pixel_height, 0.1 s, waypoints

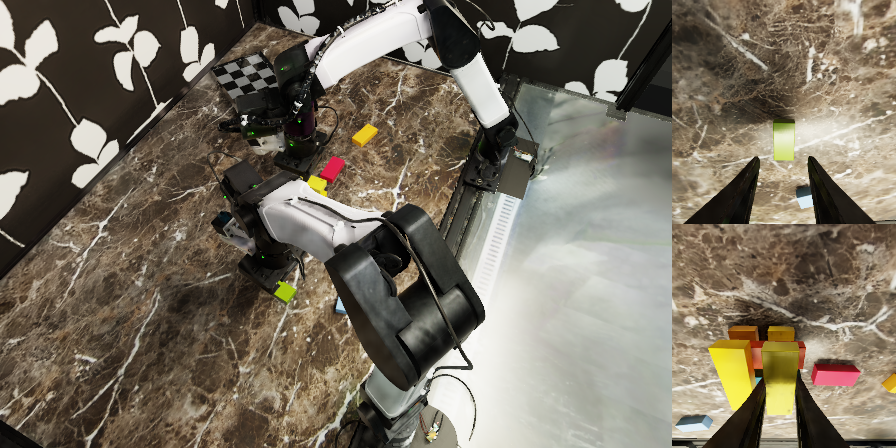R -64 686 574, 0 100 1, 42 -1 91, 28. L -105 677 350, -13 99 8, 55 0 83, 50. Camera 740, 0 83 56, 100 0 0

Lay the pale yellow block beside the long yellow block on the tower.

R305179048499499500488 L276279052501500500501
